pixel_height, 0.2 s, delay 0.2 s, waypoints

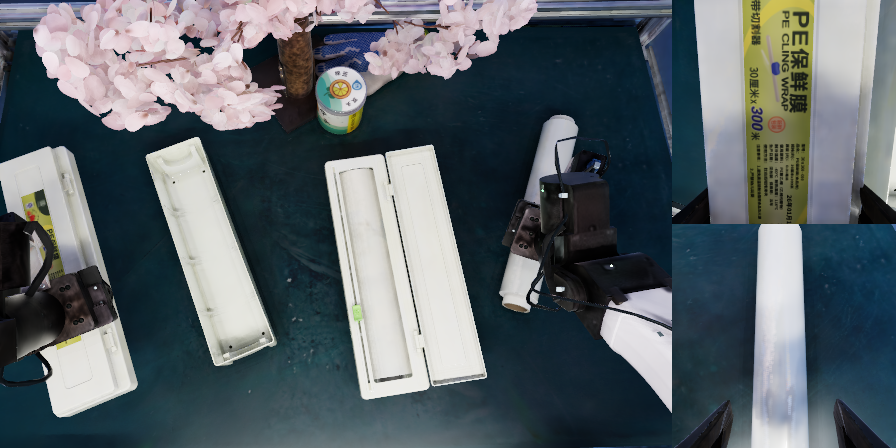R 303 689 219, 24 81 54, 94 -5 -34, 70. L -327 623 92, -12 95 29, 92 0 38, 86. Camera 769, 0 95 30, 100 0 0

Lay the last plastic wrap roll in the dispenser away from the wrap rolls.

R554202094509498502499 L071306145500501500459
